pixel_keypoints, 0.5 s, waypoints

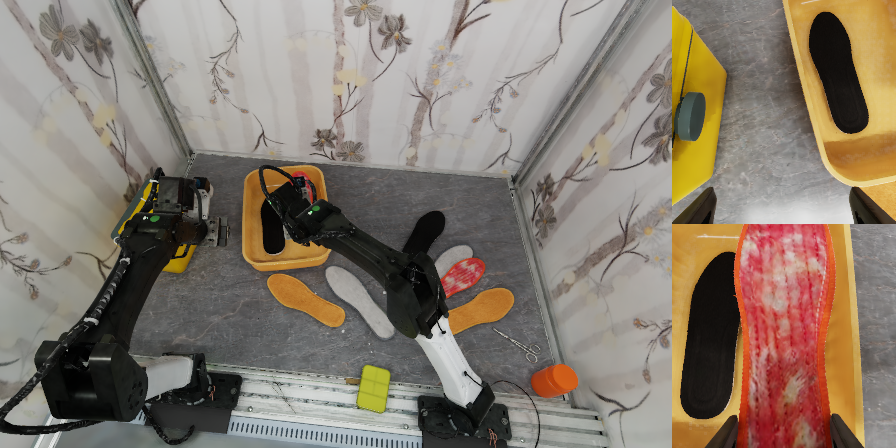R -84 -5 929, -9 -6 99, 99 -14 8, 56. L -302 15 836, 3 2 100, 100 7 -3, 82. Camera 892, 2 -57 -82

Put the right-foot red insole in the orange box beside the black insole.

R468503497460499500482495496 L352509499397511499352507499
